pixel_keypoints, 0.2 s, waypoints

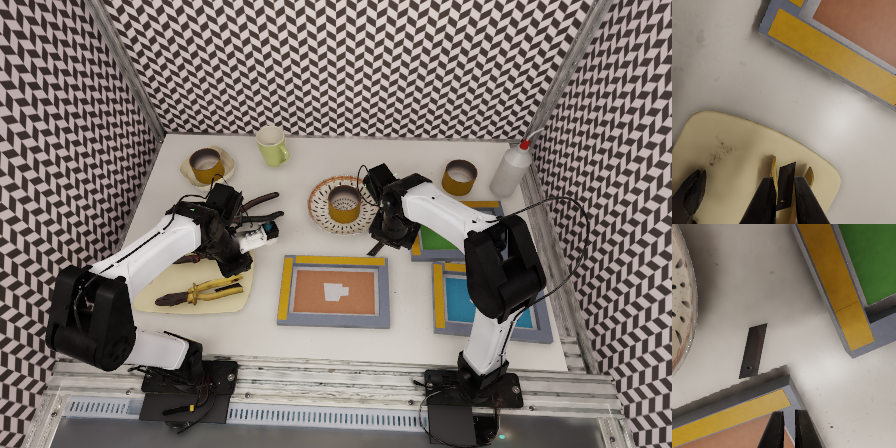R 136 44 976, 5 41 91, 90 39 -22, 6. L -214 95 943, 20 43 88, 47 75 -47, 11. Camera 926, -1 -55 -84

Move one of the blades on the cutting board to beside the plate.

R553493512549523509556528508 L378537499403575498401564494
